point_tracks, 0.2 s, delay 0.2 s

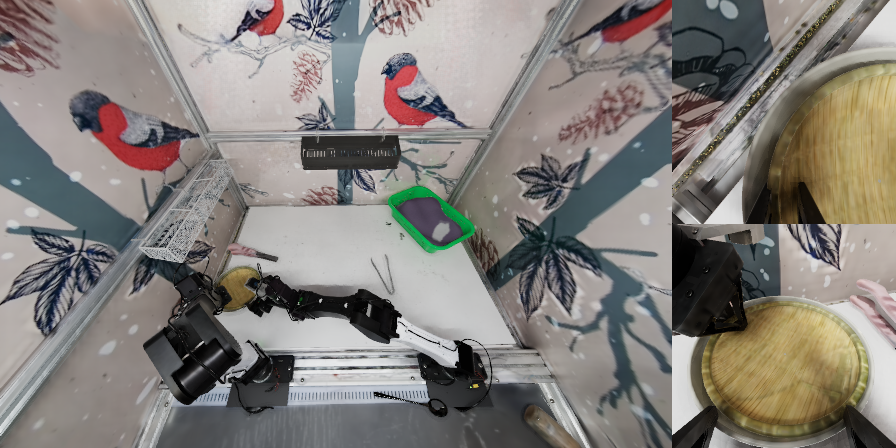R -316 268 763, -88 0 47, 32 -73 61, 94. L -452 293 757, -31 28 91, 75 -51 41, 20. Camera 795, -1 -64 -77
0: (277.8, 298.3, 0.707)
1: (246.0, 307.4, 0.728)
2: (262.7, 279.8, 0.797)
10: (210.4, 302.6, 0.648)
11: (224.1, 296.4, 0.766)
12: (213.7, 303.4, 0.749)

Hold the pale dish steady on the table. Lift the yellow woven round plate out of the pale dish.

0: (277.8, 298.3, 0.707)
1: (246.0, 307.5, 0.728)
2: (262.8, 279.7, 0.798)
10: (210.4, 302.5, 0.648)
11: (223.7, 296.7, 0.765)
12: (214.1, 303.1, 0.750)
